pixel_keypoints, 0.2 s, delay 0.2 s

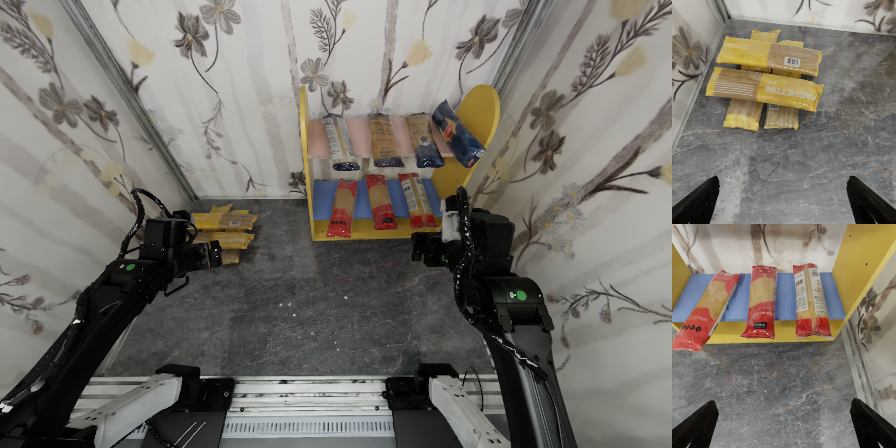R 235 32 575, -2 -29 96, 100 -1 2, 93. L -375 79 669, -14 -6 99, 98 -13 13, 94. Camera 800, 1 -64 -77

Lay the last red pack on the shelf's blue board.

done
